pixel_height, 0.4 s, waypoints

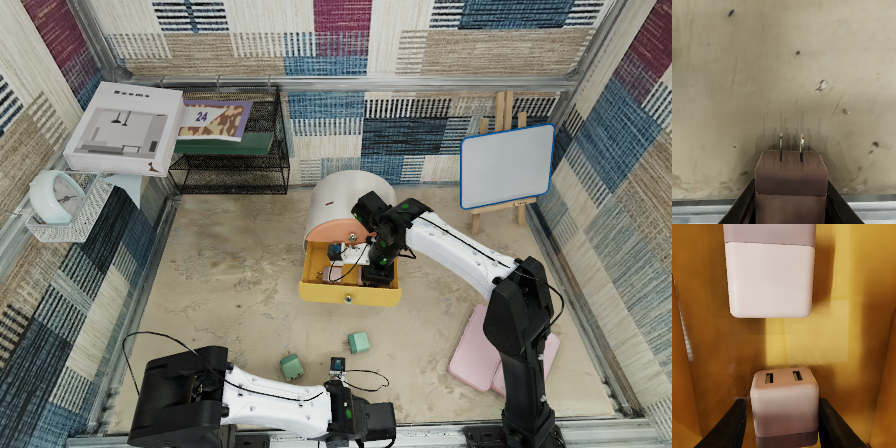R 80 762 466, -22 97 8, 8 -6 99, 53. L 2 869 178, 0 96 27, 100 1 -4, 41. Camera 885, 0 77 63, 100 0 0

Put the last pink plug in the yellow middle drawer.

R371273137499500499501 L336417018500500500491
